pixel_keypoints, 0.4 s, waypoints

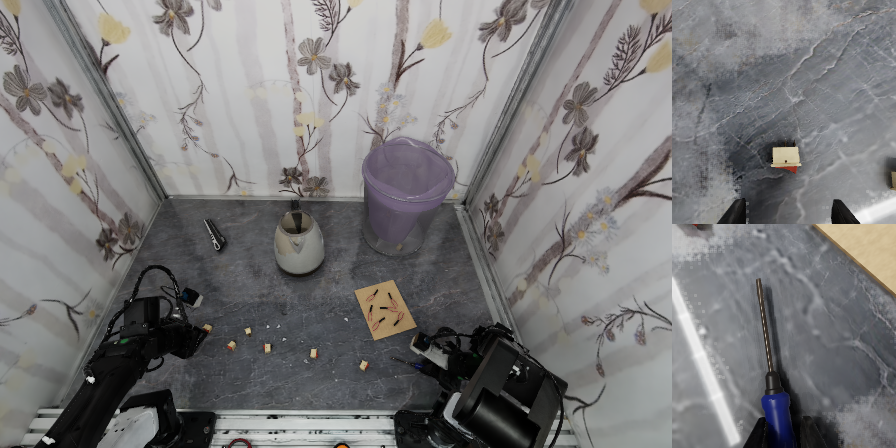R 231 368 811, -54 37 76, 44 -64 63, 19. L -363 278 817, 18 15 97, 94 27 -22, 44. Camera 864, 2 -65 -76

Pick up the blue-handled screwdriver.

R631719502587721506590704498 L327675500370666501351655499
